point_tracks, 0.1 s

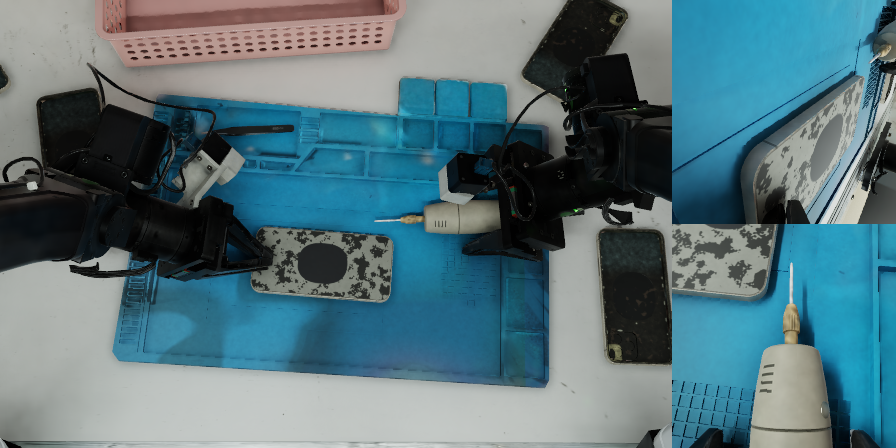R 144 -5 888, -67 27 70, -2 -94 34, 59. L -80 37 873, 80 27 53, 59 -22 -78, 0. Camera 859, 0 -32 -95
0: (568.9, 185.4, 0.804)
1: (474.7, 254.9, 0.874)
2: (468.9, 184.9, 0.901)
10: (153.6, 228.2, 0.809)
11: (264.1, 257.5, 0.865)
12: (254.2, 261.0, 0.880)

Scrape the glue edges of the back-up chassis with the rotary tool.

0: (567.5, 180.4, 0.805)
1: (474.4, 250.5, 0.876)
2: (469.2, 180.5, 0.903)
10: (154.0, 226.3, 0.813)
11: (261.8, 255.3, 0.874)
12: (251.4, 258.6, 0.889)
